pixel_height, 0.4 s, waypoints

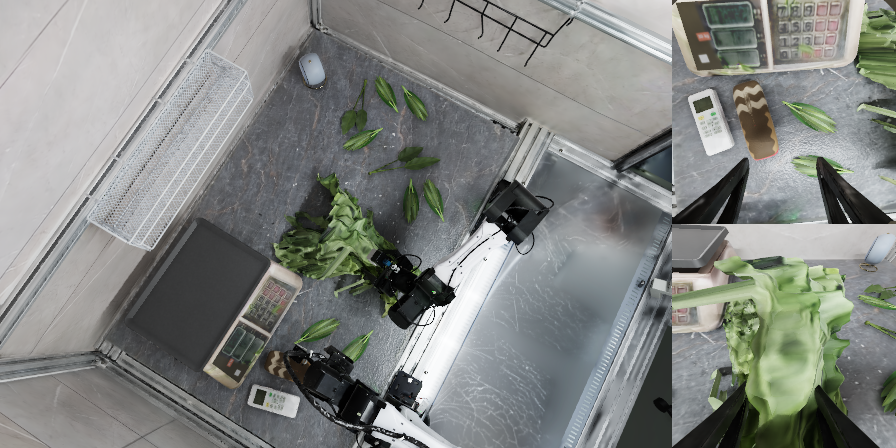R 98 1221 167, -68 52 51, 59 -3 81, 63. L -42 1188 -89, -38 89 26, 58 1 81, 71. Camera 1312, 0 98 22, 100 0 0

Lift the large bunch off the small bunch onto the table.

R373261112497501500459 L319365124500500500499
